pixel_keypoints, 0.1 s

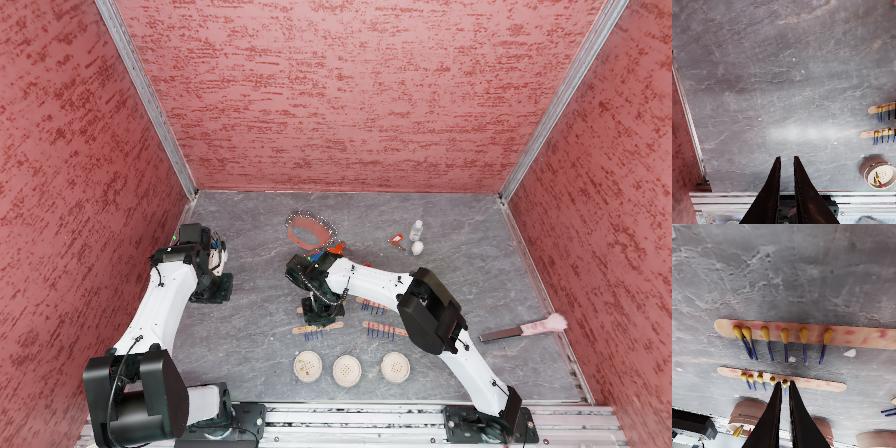R -42 269 891, -9 72 69, 97 -9 23, 8. L -289 178 815, -1 46 89, 100 2 0, 13. Camera 882, 1 -63 -77

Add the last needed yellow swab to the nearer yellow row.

R487605465479642472487639471 L368585500392607500377607500
